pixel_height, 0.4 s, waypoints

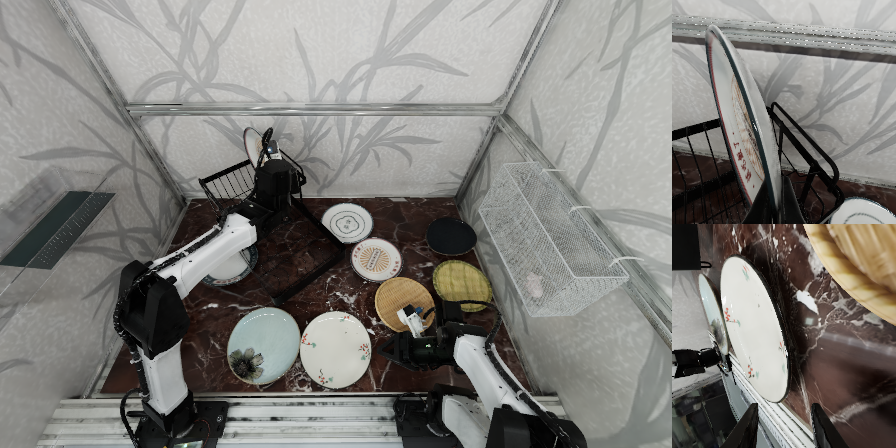R 130 742 183, -78 62 11, 61 79 -10, 38. L -162 480 601, -15 19 97, 99 -4 16, 6. Camera 795, 0 77 64, 100 0 0

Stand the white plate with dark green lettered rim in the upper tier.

R386353054500501500499 L279173319501502498518
